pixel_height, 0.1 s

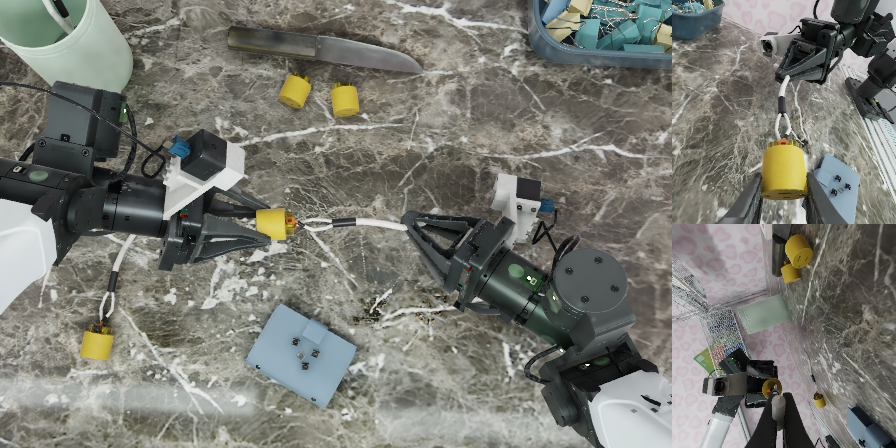R 95 657 107, -78 25 57, 2 93 -38, 5. L -64 646 103, 94 34 -10, 3 -37 -93, 31. Camera 768, 2 99 16, 100 -2 0

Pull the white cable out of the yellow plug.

R426220111500503500495 L238228122499499500469
